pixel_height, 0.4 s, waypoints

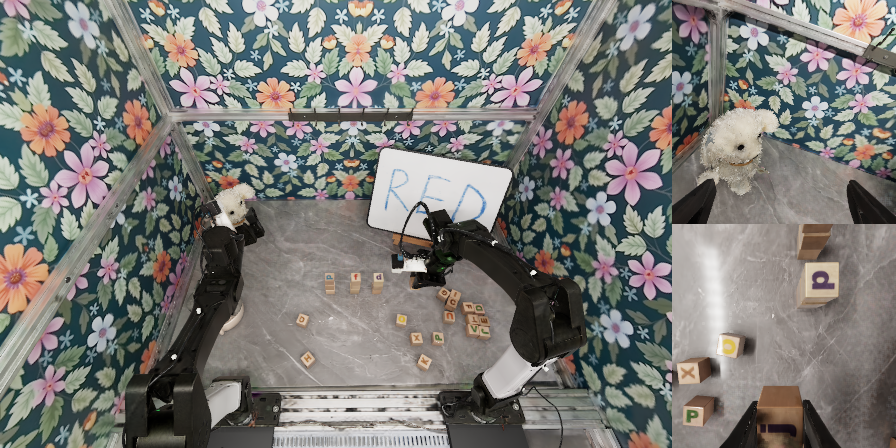R 229 772 425, -33 95 1, 2 0 100, 28. L -271 607 526, -15 13 98, 94 -28 18, 93. Camera 907, 0 77 64, 100 0 0

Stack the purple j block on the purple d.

R394270152499502499488 L236218301
